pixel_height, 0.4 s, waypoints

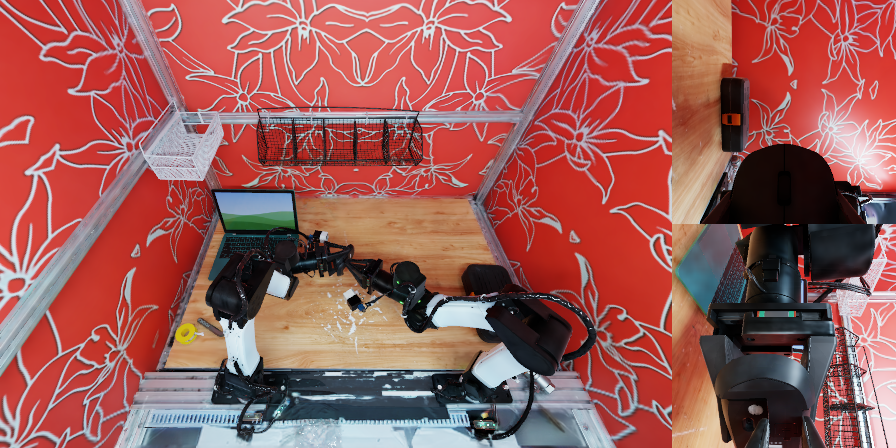R 41 687 425, -82 9 57, -6 -100 6, 18. L 27 704 468, 98 -4 17, -5 -100 6, 58. Camera 870, 0 76 65, 100 0 0

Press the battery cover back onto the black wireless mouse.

R351263183500500500496 L345256166500500500459
